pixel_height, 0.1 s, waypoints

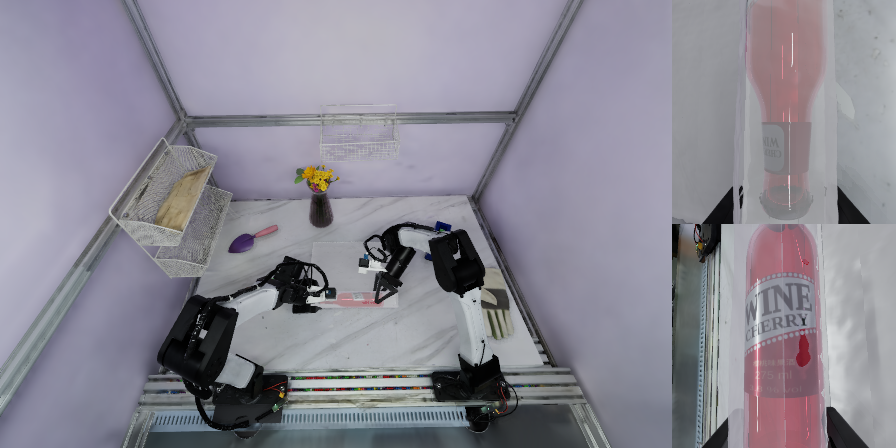R 127 849 402, -53 59 -61, 1 72 69, 52. L -69 853 396, 51 83 24, -1 28 -96, 53. Camera 888, -1 76 65, 100 1 0

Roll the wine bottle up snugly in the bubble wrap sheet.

R377297038500500500490 L318300032497497499488
